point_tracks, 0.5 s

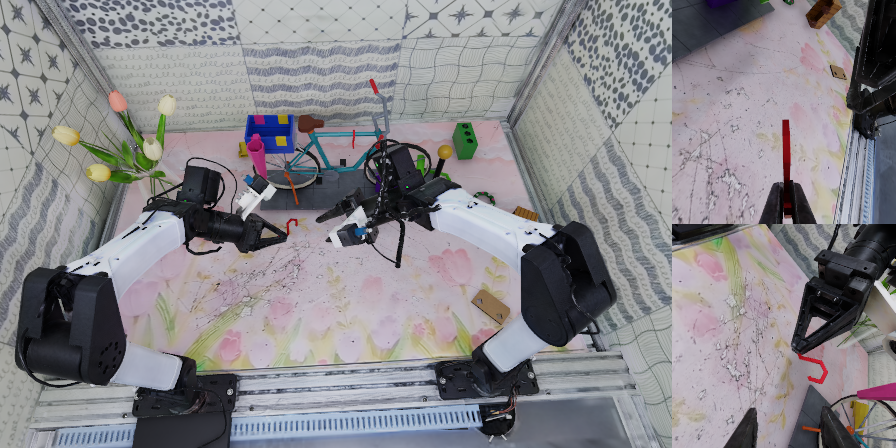R -18 9 771, -88 32 36, -41 -88 -22, 37. L -118 27 802, 84 18 51, 45 28 -85, 3. Camera 858, -1 -51 -86
0: (382.1, 208.7, 0.728)
1: (333.1, 241.0, 0.777)
2: (321.4, 216.2, 0.764)
10: (223.0, 226.9, 0.741)
11: (281.6, 238.7, 0.792)
12: (278.0, 235.3, 0.812)

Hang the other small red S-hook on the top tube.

0: (413.9, 209.5, 0.697)
1: (352.5, 227.8, 0.742)
2: (351.1, 198.7, 0.742)
10: (245.8, 218.9, 0.740)
11: (295.4, 207.8, 0.819)
12: (289.2, 204.9, 0.830)
